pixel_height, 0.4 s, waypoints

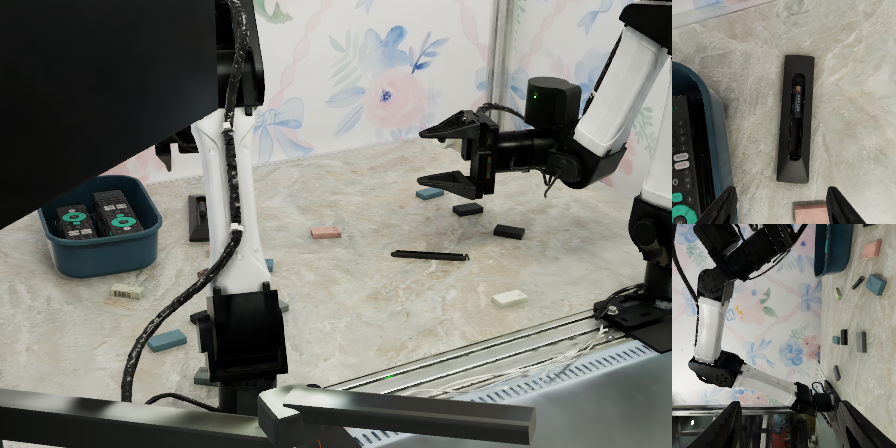R 134 466 1298, -97 1 -23, 0 100 0, 64. L -211 515 1401, -11 86 50, 98 0 21, 56. Camera 639, 1 40 92, 100 -1 0

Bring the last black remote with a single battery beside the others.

R428158172500500500501 L200203054498506500501
